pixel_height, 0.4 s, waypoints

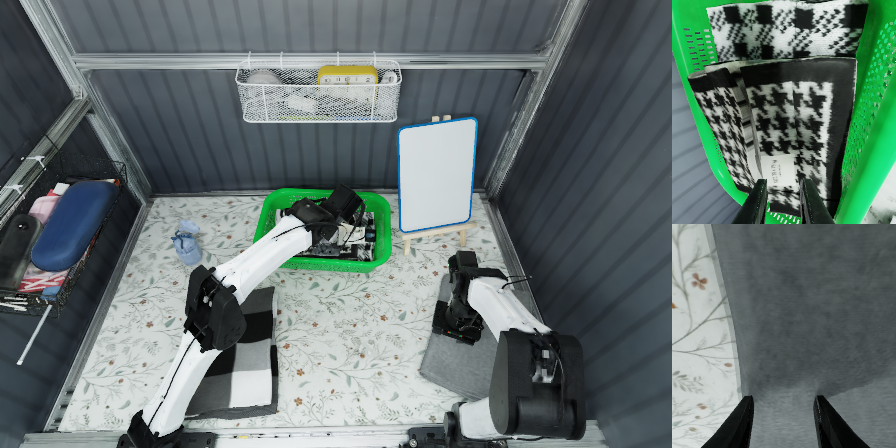R 263 838 348, 0 100 0, 94 0 -34, 42. L -24 751 576, 1 84 54, -4 54 -84, 22. Camera 895, 0 77 64, 100 1 0

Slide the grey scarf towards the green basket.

R447339034501499501501 L328237143500500500501
